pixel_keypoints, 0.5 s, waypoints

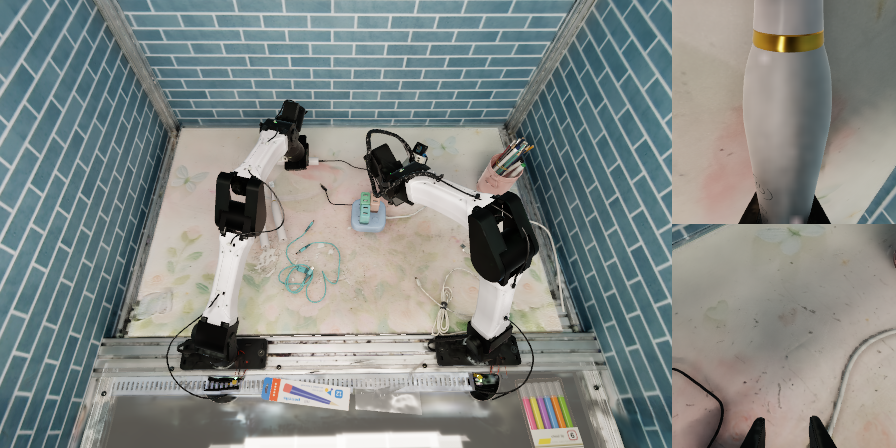R 194 -112 1000, 35 -17 92, 84 48 -24, 26. L -103 -196 1132, 17 13 98, -1 -99 13, 23. Camera 930, 1 -49 -87

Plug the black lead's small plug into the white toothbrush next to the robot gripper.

R559451512571436502585453494 L455393514466408511466417513
